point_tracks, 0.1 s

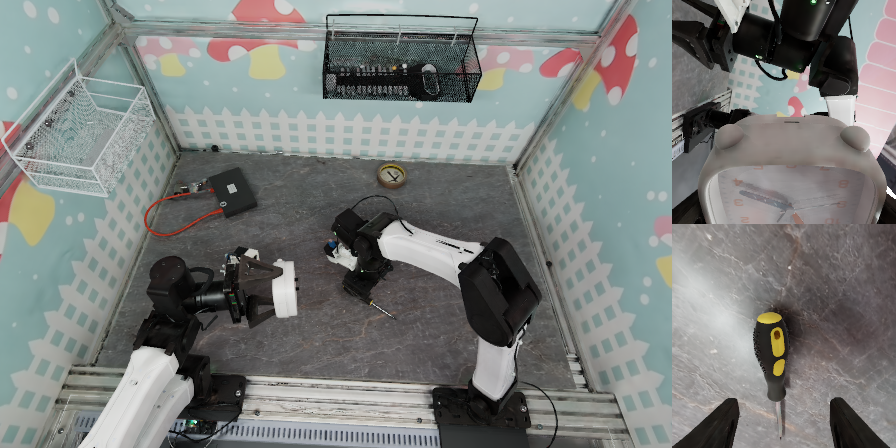R 68 149 885, -4 54 84, 59 -67 46, 56. L -110 124 677, 99 -8 10, 0 -76 -65, 92. Camera 875, 2 -57 -82
0: (369.7, 262.7, 0.784)
1: (355.0, 296.2, 0.868)
2: (372.0, 273.1, 0.903)
10: (212.4, 296.2, 0.666)
11: (274.4, 269.7, 0.641)
12: (280.6, 308.1, 0.714)

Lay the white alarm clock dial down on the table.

0: (369.4, 264.9, 0.786)
1: (356.6, 300.1, 0.866)
2: (373.2, 277.1, 0.902)
10: (211.4, 295.5, 0.659)
11: (274.9, 277.8, 0.642)
12: (279.4, 300.8, 0.692)
